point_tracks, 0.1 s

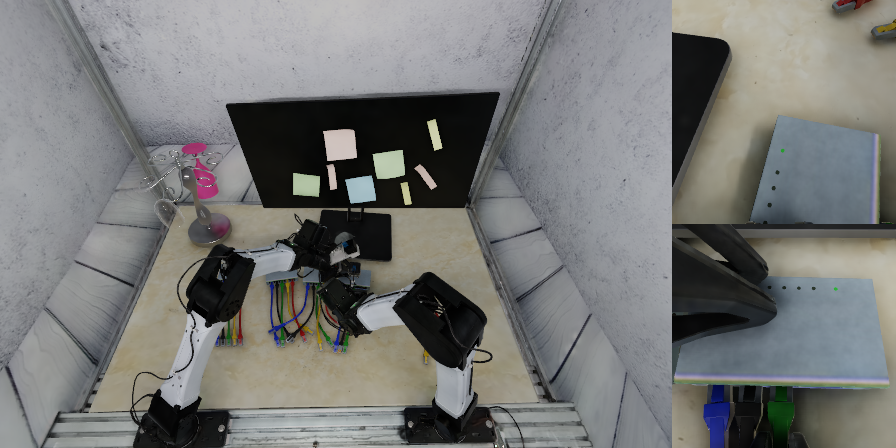R 50 213 958, 9 -7 99, 99 8 -9, 7. L 41 144 999, 80 34 50, 9 75 -65, 14. Camera 877, -1 -67 -74
0: (350.8, 309.0, 0.839)
1: (348.2, 295.0, 0.959)
2: (357.1, 295.9, 0.957)
10: (317.1, 259.4, 0.939)
11: (349.7, 275.0, 0.988)
12: (348.4, 265.7, 1.010)

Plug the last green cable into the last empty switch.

0: (351.9, 309.6, 0.837)
1: (346.9, 294.9, 0.958)
2: (359.8, 296.3, 0.955)
10: (317.2, 260.6, 0.938)
11: (349.2, 276.9, 0.988)
12: (347.8, 267.7, 1.011)
